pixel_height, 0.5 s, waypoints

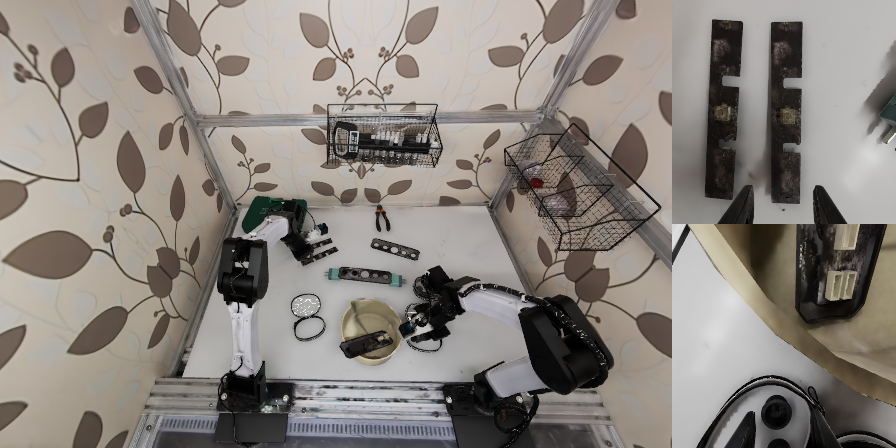R 205 856 309, -42 90 -13, -40 -5 92, 32. L -139 834 598, 26 95 18, 48 3 -87, 37. Camera 887, -3 75 66, 100 4 0

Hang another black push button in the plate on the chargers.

R417338022494500498499 L307254054500500500501
